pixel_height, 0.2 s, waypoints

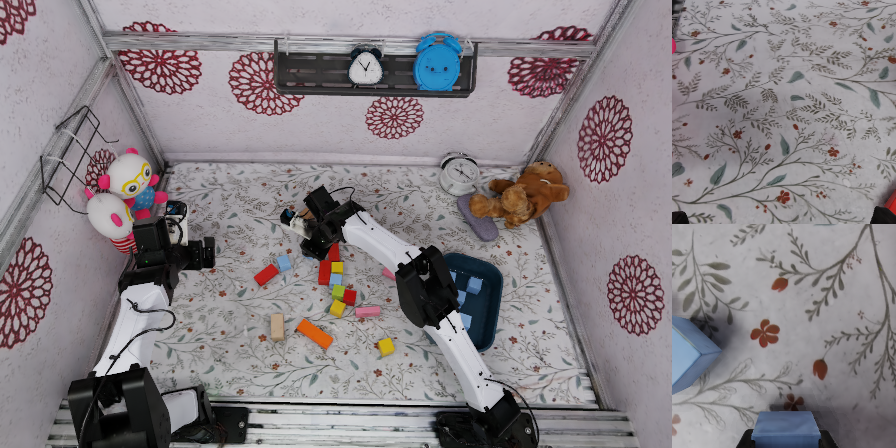R -67 946 578, -41 89 18, 43 1 90, 29. L -328 810 508, 2 65 76, 100 0 -2, 89. Camera 981, 0 82 57, 100 -1 0

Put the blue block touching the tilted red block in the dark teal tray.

R316238095501499500494 L192243172500500500501
